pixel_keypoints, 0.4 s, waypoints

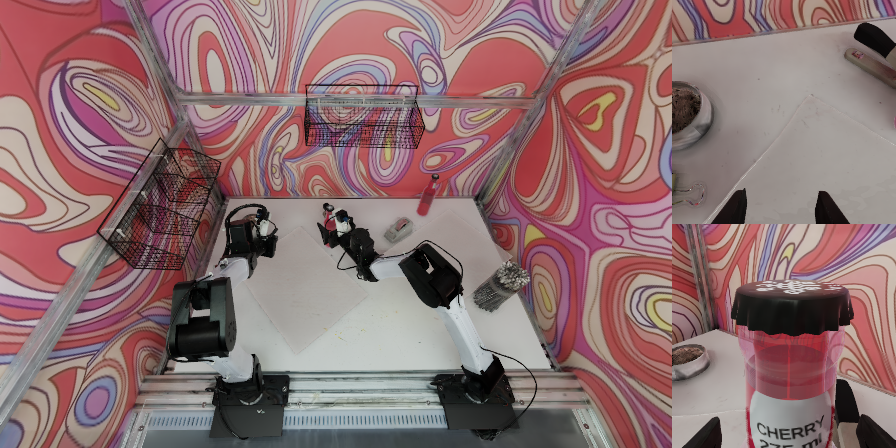R -26 -12 987, -59 -64 50, 81 -45 38, 78. L -227 46 948, 19 -25 95, 97 19 -15, 39. Camera 883, 1 -64 -77

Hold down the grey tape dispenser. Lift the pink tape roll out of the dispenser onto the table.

R513533511482513518505492521 L418537495442521494429515493
